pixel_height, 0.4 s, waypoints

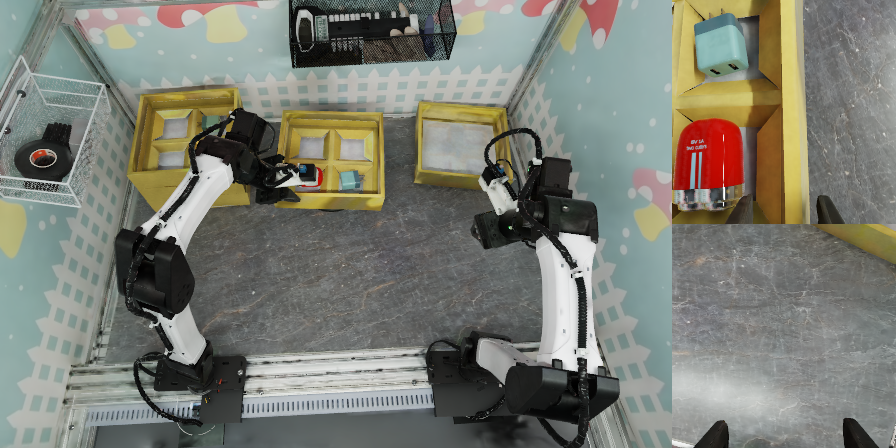R 312 740 370, -12 91 40, 95 0 30, 57. L -97 792 489, 57 81 14, -4 20 -98, 31. Camera 979, 0 89 45, 100 0 0

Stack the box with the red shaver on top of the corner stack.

R489227239500499500499 L301197165499499502499
